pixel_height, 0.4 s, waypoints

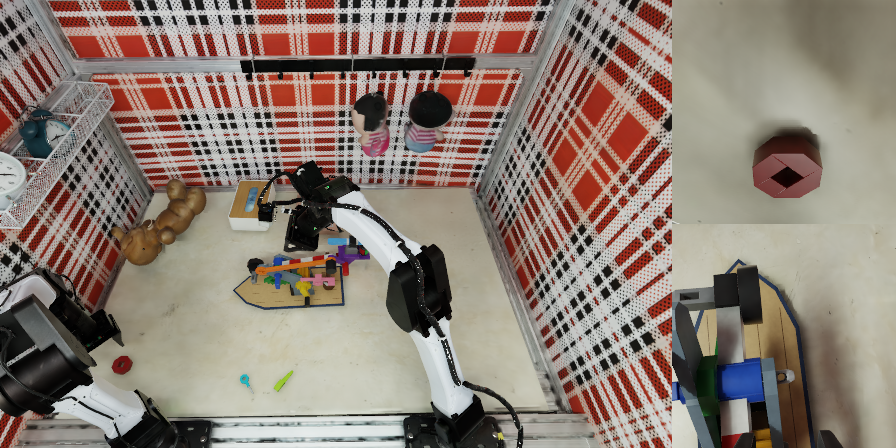R -118 700 523, -56 83 8, 6 -5 100, 29. L -532 811 297, 12 99 -11, 72 -1 69, 58. Camera 879, 0 77 64, 100 1 0

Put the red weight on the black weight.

R289243179500500500501 L121364020497502497501
